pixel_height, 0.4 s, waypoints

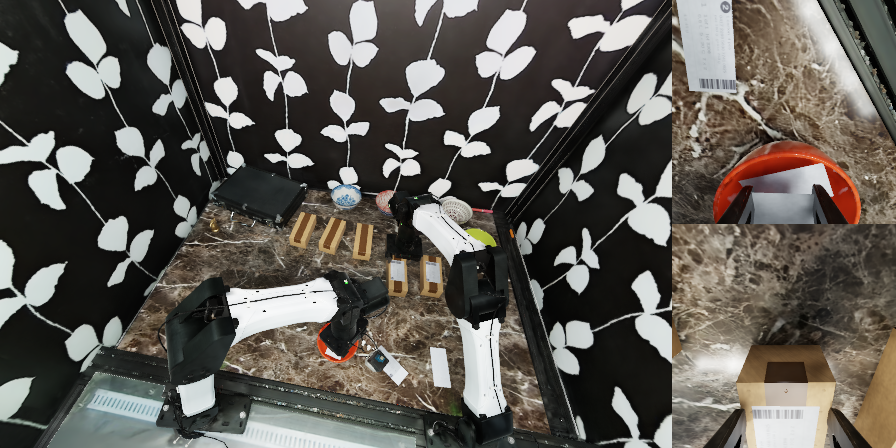R 219 741 473, 0 100 -1, 99 0 -13, 51. L 47 726 216, 10 99 -10, -70 0 -72, 40. Camera 797, 2 77 64, 100 -3 0

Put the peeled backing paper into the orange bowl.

R396261080505500502535 L345345068499500500510
